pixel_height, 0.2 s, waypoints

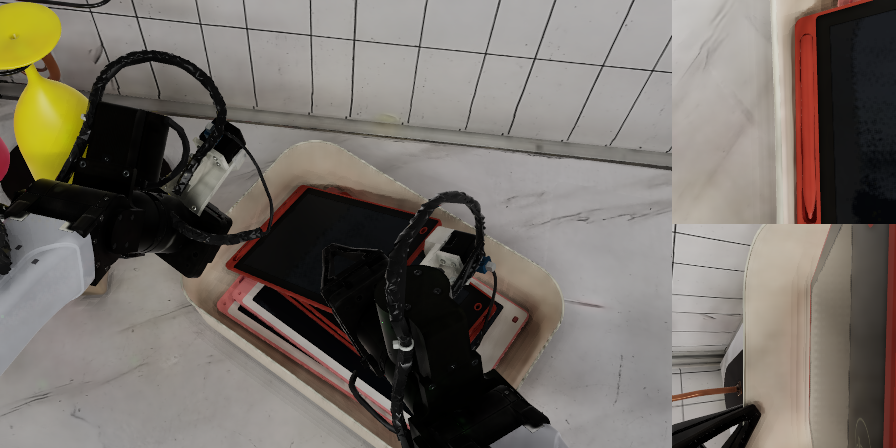R 14 649 325, -41 45 80, 40 87 -29, 44. L -126 689 398, 37 82 44, 79 -3 -61, 3. Camera 766, 1 86 51, 100 -1 0

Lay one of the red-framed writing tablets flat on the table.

R357262125503504497499 L212226077501498502497
